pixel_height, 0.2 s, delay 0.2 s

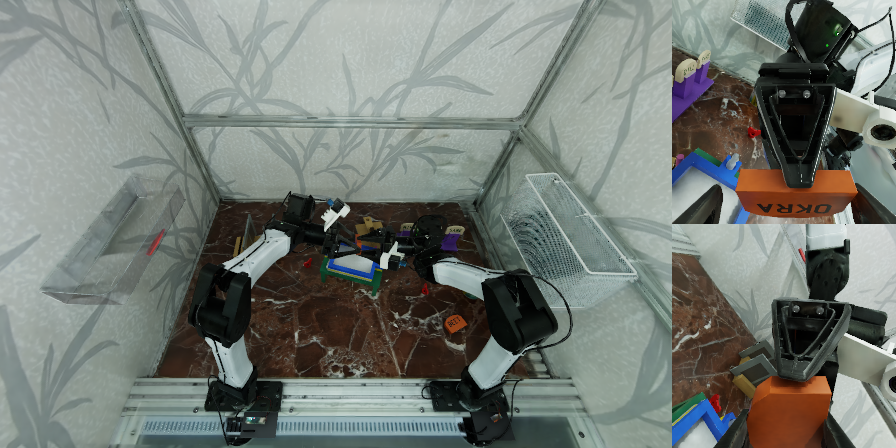R 76 636 448, -100 1 0, 0 -87 50, 44. L 57 635 456, 97 22 -11, 1 -50 -87, 83. Camera 886, 1 77 64, 100 -1 0

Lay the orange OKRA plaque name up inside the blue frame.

R361246250500500500456 L354243256502500500501
